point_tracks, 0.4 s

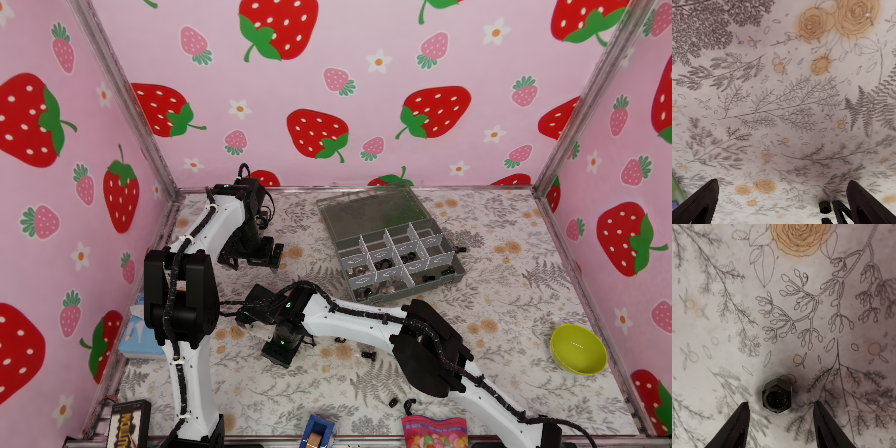R -128 292 899, -25 58 78, 38 -68 63, 48. L -196 106 953, 2 64 77, 99 8 -9, 96. Camera 900, -2 -64 -77
0: (288.5, 331.9, 0.806)
1: (273.3, 364.4, 0.877)
2: (287.3, 338.1, 0.920)
10: (246.1, 237.1, 0.861)
11: (278.8, 269.5, 0.948)
12: (232.6, 265.2, 0.958)

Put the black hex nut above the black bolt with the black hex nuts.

0: (286.4, 333.0, 0.810)
1: (270.2, 364.8, 0.882)
2: (285.1, 338.7, 0.925)
